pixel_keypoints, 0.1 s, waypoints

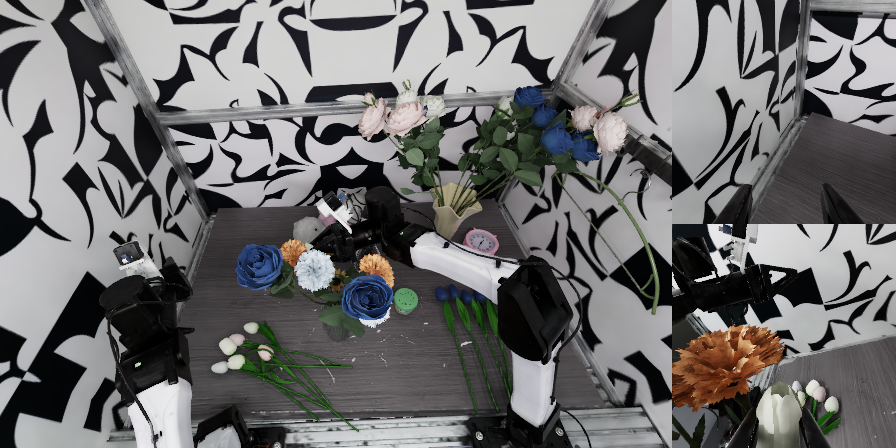R -55 60 648, -95 29 -9, -20 -37 91, 20. L -364 88 607, -44 -48 76, 89 -36 28, 41. Camera 824, -3 -67 -74

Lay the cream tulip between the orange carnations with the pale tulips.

R534508482482529475480520467 L323624501339556500311572503
